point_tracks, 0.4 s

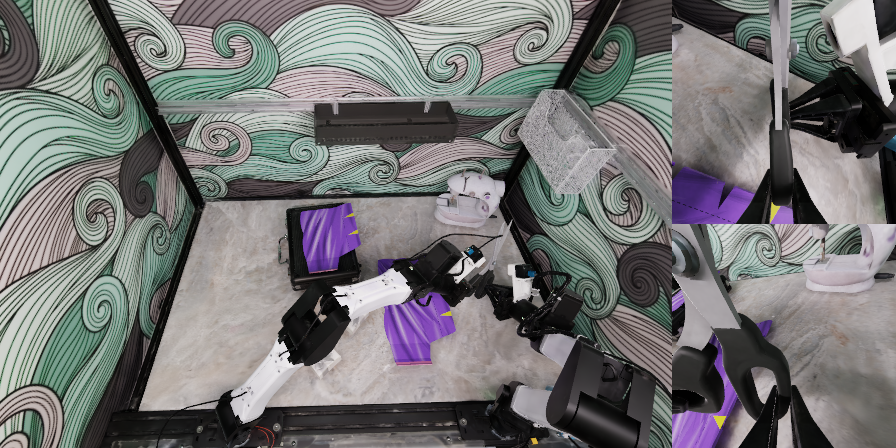R 419 174 877, -38 -38 84, 92 -8 38, 10. L 344 170 848, 80 25 54, 35 53 -77, 16. Camera 884, -1 -64 -77
0: (528.7, 315.3, 0.777)
1: (485.7, 288.7, 0.872)
2: (493.7, 287.0, 0.883)
10: (437.9, 281.6, 0.783)
11: (471.1, 293.3, 0.834)
12: (462.1, 284.0, 0.862)

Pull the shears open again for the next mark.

0: (528.1, 315.7, 0.778)
1: (486.4, 289.3, 0.875)
2: (491.8, 288.1, 0.883)
10: (437.0, 281.4, 0.780)
11: (467.2, 292.6, 0.839)
12: (462.1, 287.4, 0.855)
